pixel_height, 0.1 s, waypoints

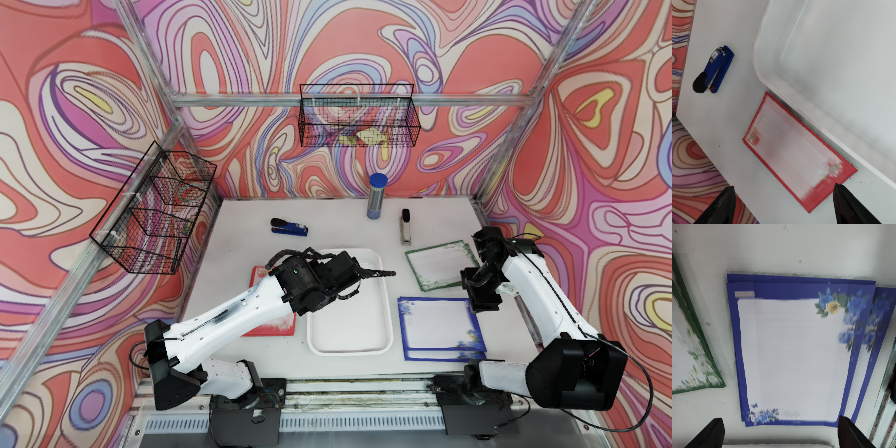R 376 737 331, 0 100 0, 1 0 -100, 70. L -60 643 337, -9 81 58, 47 55 -69, 60. Camera 882, 0 77 64, 100 0 0

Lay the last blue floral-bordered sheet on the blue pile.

done
